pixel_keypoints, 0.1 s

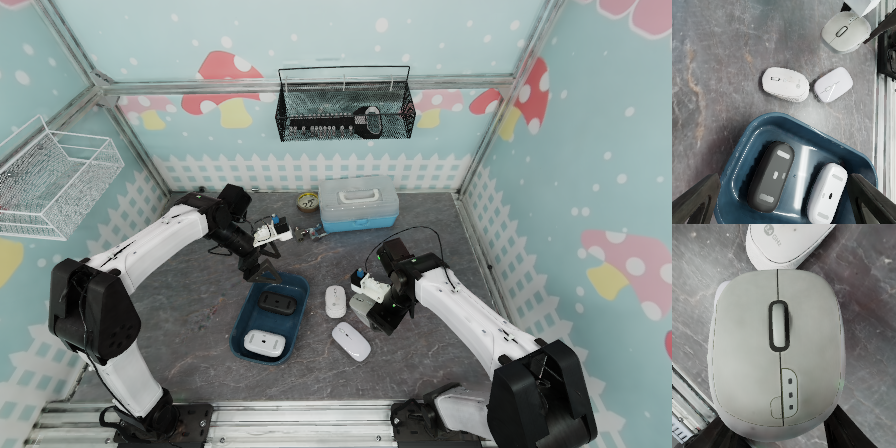R 113 233 705, -21 62 76, 62 -52 59, 59. L -153 107 721, 64 57 51, 19 52 -83, 92. Camera 797, 0 -63 -78

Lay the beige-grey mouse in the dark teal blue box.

R563589487531633482539621455 L400526515444578479441547504
